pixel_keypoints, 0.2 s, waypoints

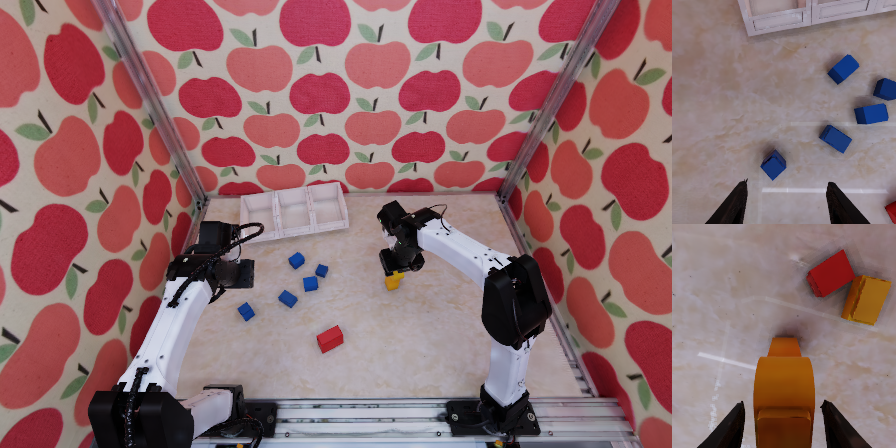R 172 130 898, -1 52 85, 96 -22 15, 56. L -244 129 809, 2 19 98, 100 -1 -2, 56. Camera 883, -2 -64 -77

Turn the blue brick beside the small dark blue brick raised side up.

R570530470548565473575554475 L399559532431571521400565528
